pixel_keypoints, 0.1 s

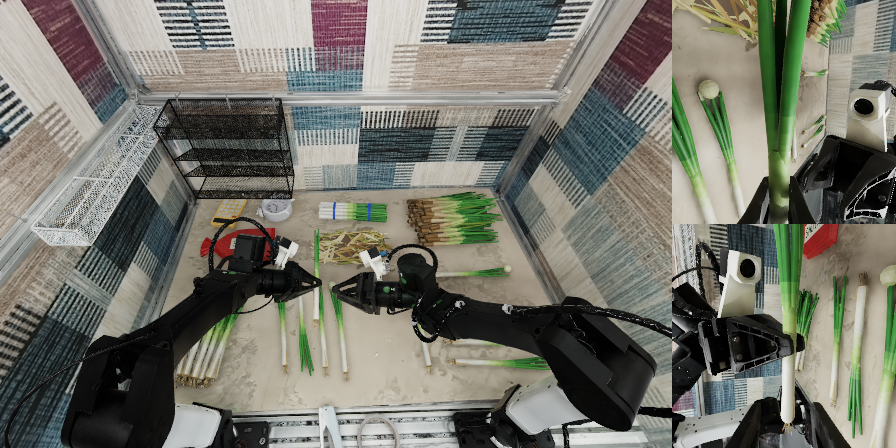R 12 161 692, -95 4 31, 28 57 78, 36. L -53 147 726, 84 15 52, 52 -53 -67, 13. Camera 798, -1 -63 -78

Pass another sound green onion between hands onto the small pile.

R537597521488603554500615542 L408603450452618494444622480
